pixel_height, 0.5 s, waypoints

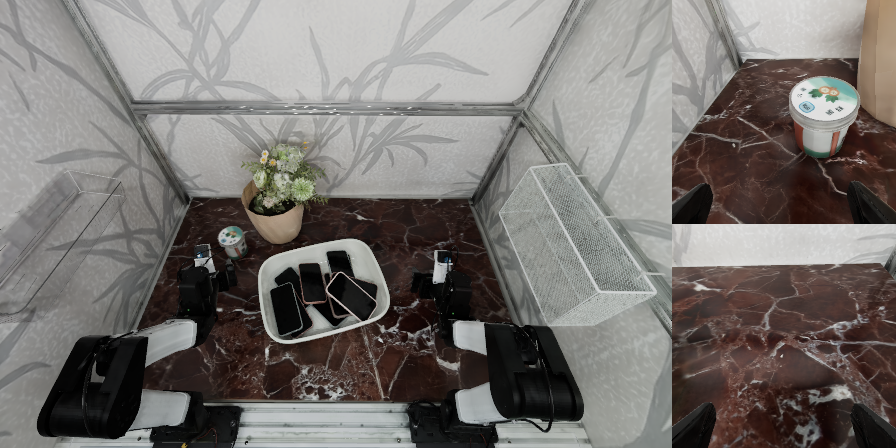R 282 772 436, -1 43 90, 100 3 0, 88. L -365 742 439, -25 37 90, 97 11 22, 88. Camera 847, 0 78 62, 100 0 0

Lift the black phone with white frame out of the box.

R395277137470443479500
